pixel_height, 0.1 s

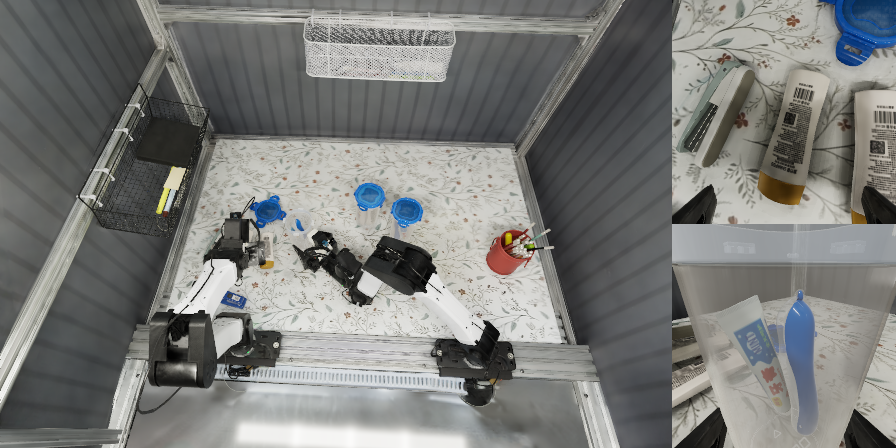R -103 959 504, -71 2 70, 70 -1 71, 71. L -289 934 450, -22 84 50, 97 15 17, 95. Camera 1001, -1 86 50, 100 1 0

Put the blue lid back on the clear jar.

R305240042500500500459 L249235065481487487501
